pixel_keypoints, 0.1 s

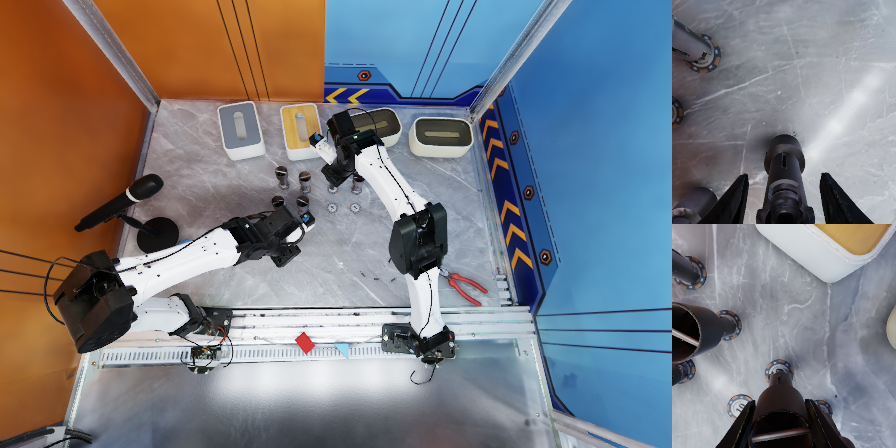R -7 -147 857, -28 10 96, 68 -68 27, 36. L -132 63 804, 20 13 97, 62 75 -23, 53. Camera 849, 5 -33 -94

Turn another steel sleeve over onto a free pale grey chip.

R510412513493438513503424510 L437530512462546511448521509
